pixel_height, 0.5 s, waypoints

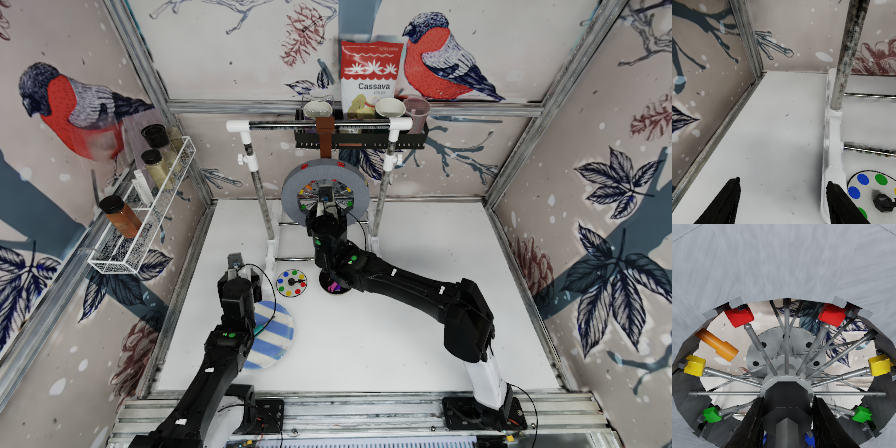R -19 578 543, -3 6 100, 100 -6 4, 32. L -257 726 408, -30 35 89, 95 11 28, 58. Camera 894, 1 77 63, 100 -1 0

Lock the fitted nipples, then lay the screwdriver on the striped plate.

R326199331505501508468 L240274168500500500501
